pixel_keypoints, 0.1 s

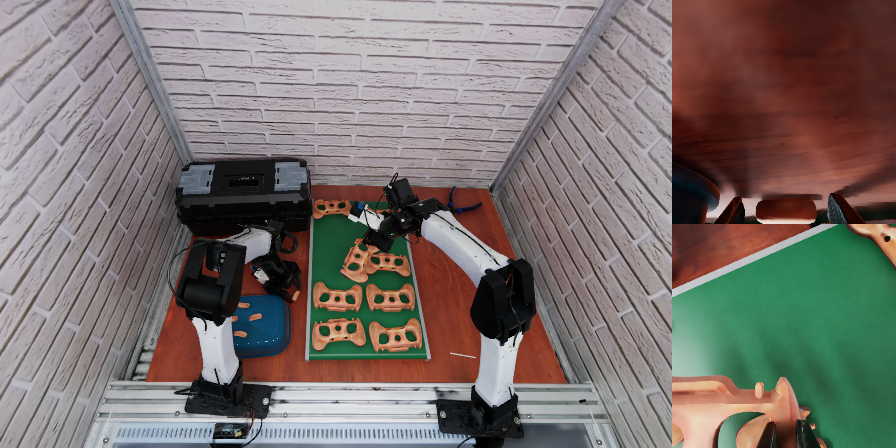R 89 45 914, -53 31 79, 41 -72 56, 12. L -129 207 947, 35 72 60, 44 -70 57, 44. Camera 900, 4 -60 -80

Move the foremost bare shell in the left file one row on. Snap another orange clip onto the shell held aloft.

R558504500530527504532519496 L439565500459599487456607513
